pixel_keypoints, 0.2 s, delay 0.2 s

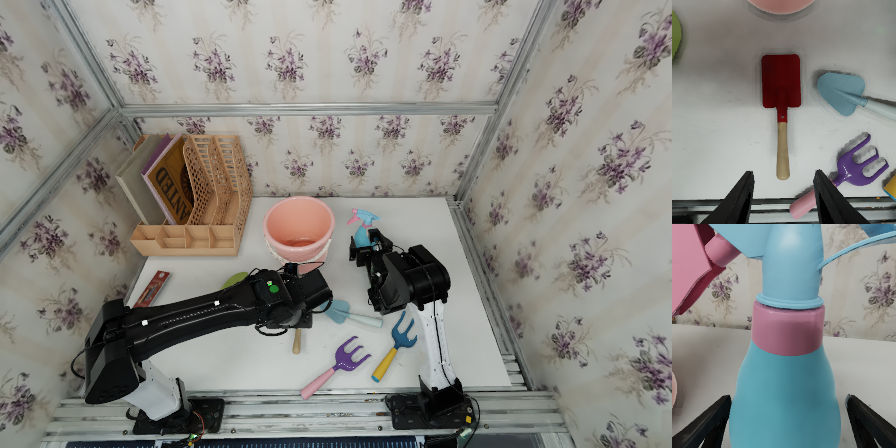R 101 47 1014, -16 -71 69, 99 -13 10, 89. L -106 230 762, 0 36 93, 100 -2 1, 47. Camera 875, 1 -65 -76

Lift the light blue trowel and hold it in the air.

R540571480513530483549524484 L451631500473636500443637500
